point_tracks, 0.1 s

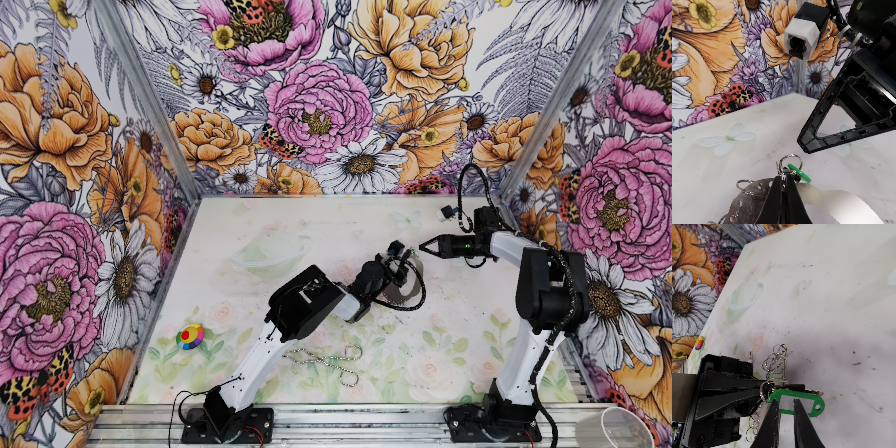R 260 68 966, -83 7 55, 56 6 83, 12. L 208 88 969, 70 -54 47, 71 53 -46, 4. Camera 886, 0 -65 -76
0: (467.4, 245.9, 0.899)
1: (422.6, 247.2, 0.953)
2: (426.2, 247.3, 0.979)
10: (380.7, 278.9, 0.913)
11: (410.0, 256.1, 0.963)
12: (403.5, 251.5, 0.974)

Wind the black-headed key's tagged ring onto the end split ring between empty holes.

0: (465.8, 241.9, 0.878)
1: (421.4, 247.5, 0.940)
2: (425.9, 245.4, 0.965)
10: (380.7, 278.9, 0.913)
11: (409.5, 255.8, 0.964)
12: (404.0, 251.9, 0.973)
